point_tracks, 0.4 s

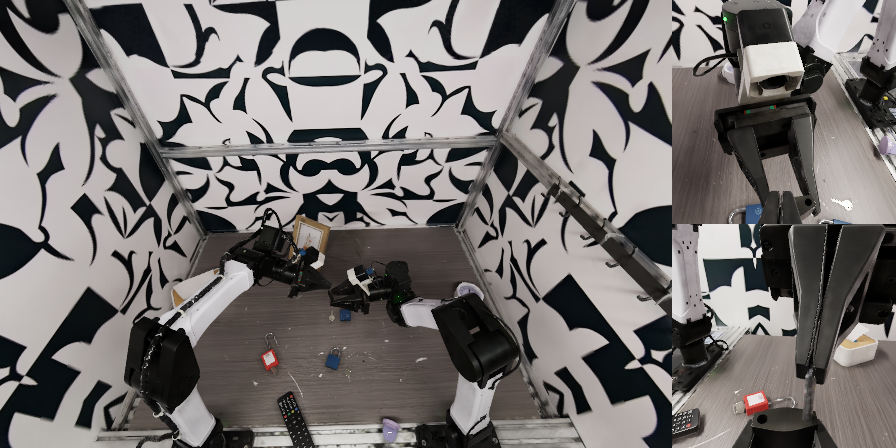R -6 204 734, -99 13 -11, -17 -69 71, 31. L -27 163 709, 93 34 17, -11 68 -72, 4. Camera 877, -2 -70 -72
0: (375.6, 290.6, 0.747)
1: (335.4, 305.9, 0.716)
2: (332.3, 289.5, 0.752)
10: (282.9, 271.2, 0.688)
11: (325.2, 288.6, 0.700)
12: (326.5, 281.1, 0.717)

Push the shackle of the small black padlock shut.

0: (376.9, 299.8, 0.725)
1: (333.2, 303.1, 0.719)
2: (333.3, 297.8, 0.736)
10: (282.4, 273.9, 0.690)
11: (325.8, 287.5, 0.706)
12: (325.7, 282.6, 0.723)
